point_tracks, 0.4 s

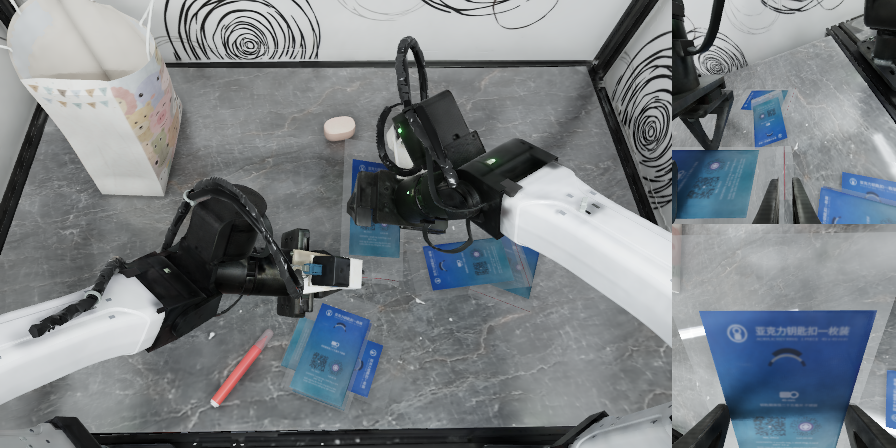R 62 -20 658, -40 11 91, 91 10 40, 79. L 22 68 596, 91 11 41, -5 99 -16, 10. Camera 721, 1 -47 -88
0: (430.3, 196.5, 0.549)
1: (348.2, 206.1, 0.639)
2: (410.1, 213.8, 0.678)
10: (261.0, 271.0, 0.547)
11: (352.5, 289.1, 0.594)
12: (353.4, 265.7, 0.598)

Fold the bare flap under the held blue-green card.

0: (429.6, 196.9, 0.549)
1: (352.3, 207.0, 0.642)
2: (405.8, 213.5, 0.675)
10: (260.1, 270.2, 0.596)
11: (346.0, 281.9, 0.641)
12: (346.6, 267.2, 0.643)
